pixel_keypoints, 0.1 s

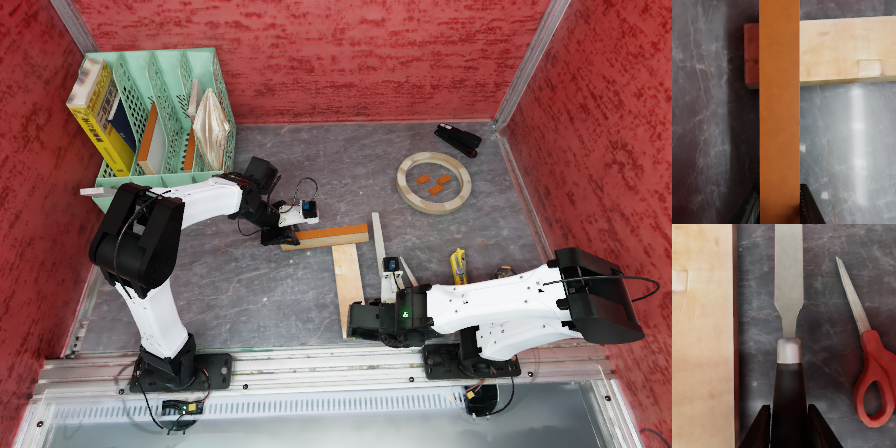R 116 182 816, -1 1 100, 100 -7 1, 22. L -101 33 920, 53 43 73, 6 84 -54, 22. Camera 848, 1 -53 -85

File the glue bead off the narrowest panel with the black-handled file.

R553645503538627502547626503 L427487500460525506460515494
